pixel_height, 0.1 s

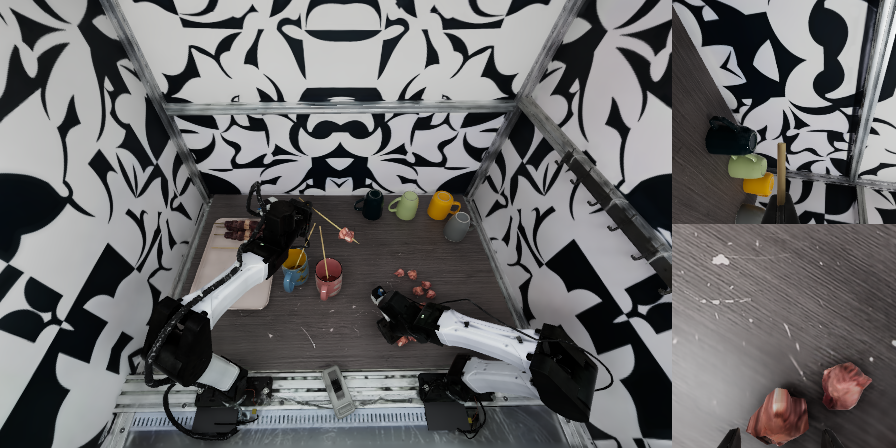R 165 873 301, -21 92 33, 82 -1 57, 46. L -76 630 571, 31 26 92, 18 -96 21, 3. Camera 909, 1 78 62, 100 -1 0

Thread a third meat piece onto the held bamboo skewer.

R385324024501500502494 L308205280500500500497
